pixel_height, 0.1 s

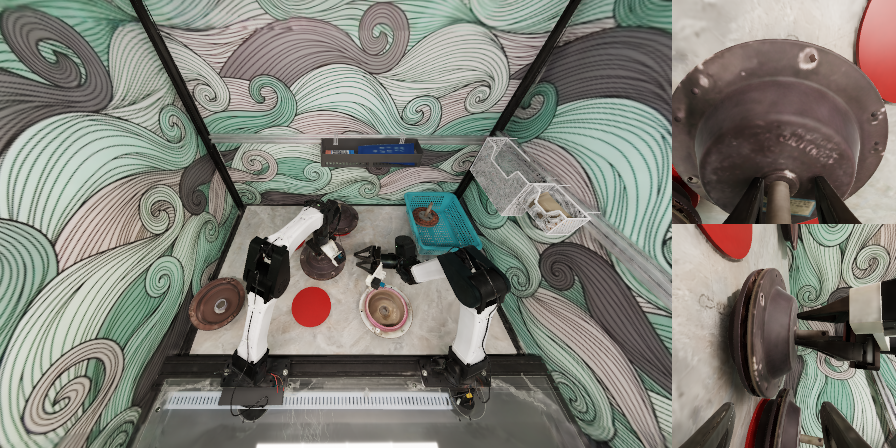R 89 702 411, -96 21 18, -20 -97 12, 58. L -55 695 435, -2 100 -2, -72 -3 -69, 39. Camera 795, 0 76 65, 100 0 0

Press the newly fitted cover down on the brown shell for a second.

R358264077503511485499 L323253094503500498499
